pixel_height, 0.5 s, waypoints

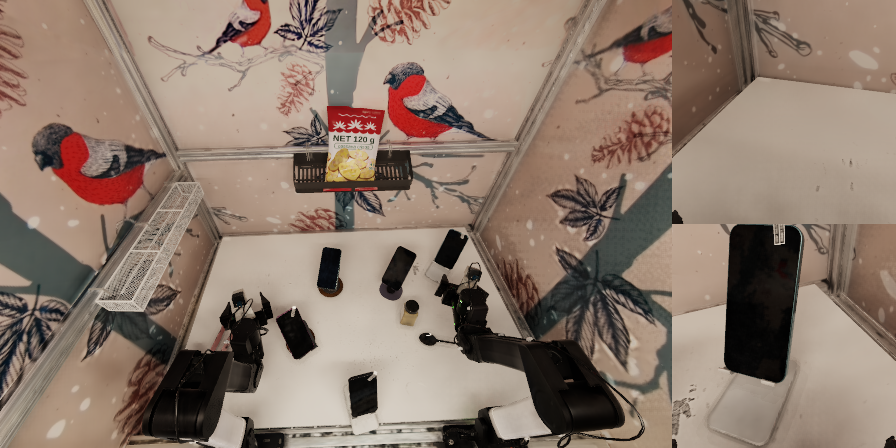R 392 766 467, 28 28 92, 95 6 -31, 93. L -296 769 407, -36 16 92, 93 3 36, 93. Camera 893, -1 72 69, 100 1 0

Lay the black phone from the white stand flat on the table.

R448249177477534504500
